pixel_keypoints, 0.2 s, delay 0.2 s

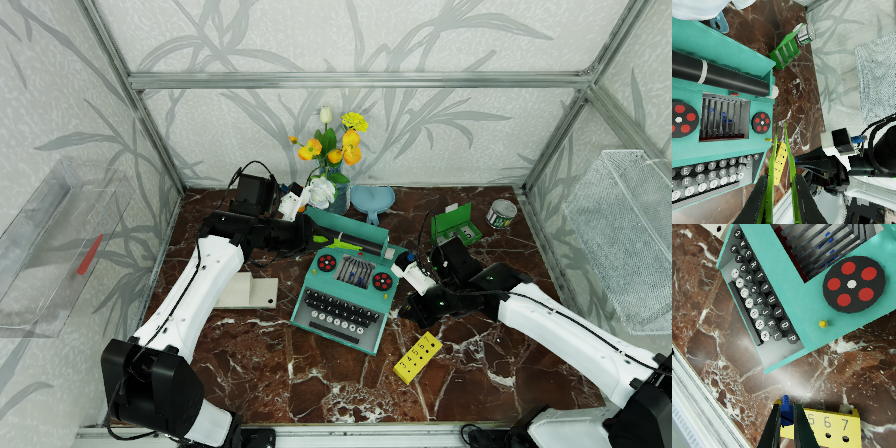R 152 193 773, -51 41 76, 72 -27 64, 12. L -23 36 745, 78 14 60, 61 -31 -73, 20. Camera 873, 0 -61 -79

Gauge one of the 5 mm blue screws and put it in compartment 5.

R607670507585692531592683514 L475519481504545540490542517
